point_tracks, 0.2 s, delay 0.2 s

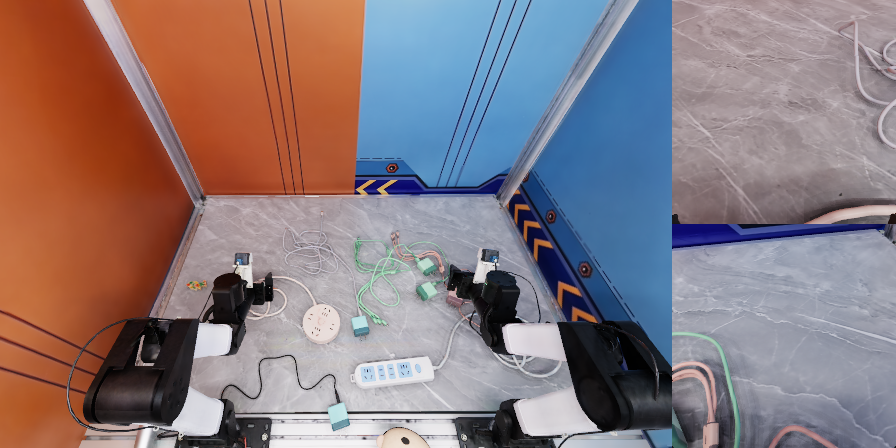R 380 133 823, 12 -43 89, 99 11 -8, 94. L -239 150 837, 1 -38 92, 100 4 1, 94. Camera 793, 0 -65 -76
0: (484.4, 299.0, 0.716)
1: (449.6, 268.4, 0.828)
2: (491.0, 273.6, 0.819)
10: (240.0, 302.2, 0.726)
11: (272.8, 276.6, 0.837)
12: (233.1, 275.2, 0.836)

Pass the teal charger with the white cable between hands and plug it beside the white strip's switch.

0: (493.4, 293.5, 0.690)
1: (458.4, 267.2, 0.801)
2: (485.3, 268.2, 0.801)
10: (243.0, 300.9, 0.700)
11: (269.9, 276.1, 0.814)
12: (241.2, 275.6, 0.813)
